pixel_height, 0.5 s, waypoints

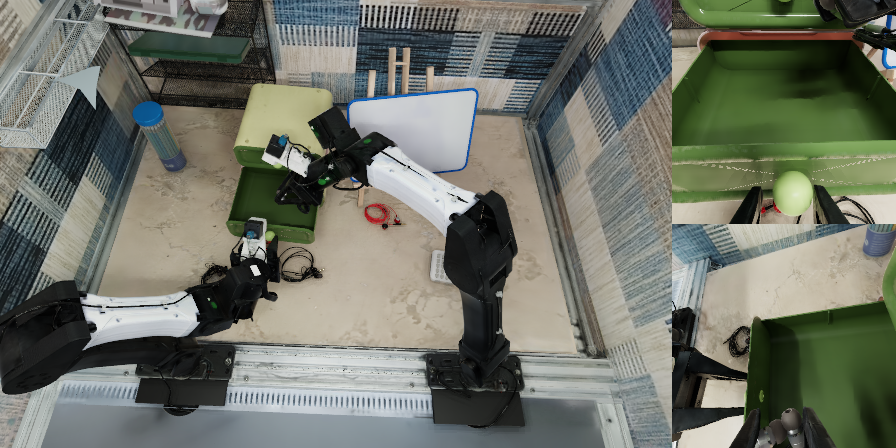R -104 706 458, -79 61 -5, 13 25 96, 27. L -142 795 394, 16 34 93, 99 -1 -17, 30. Camera 907, 1 88 48, 100 -1 0

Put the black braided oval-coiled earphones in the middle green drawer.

R279196203498498502497 L251255123484482502511
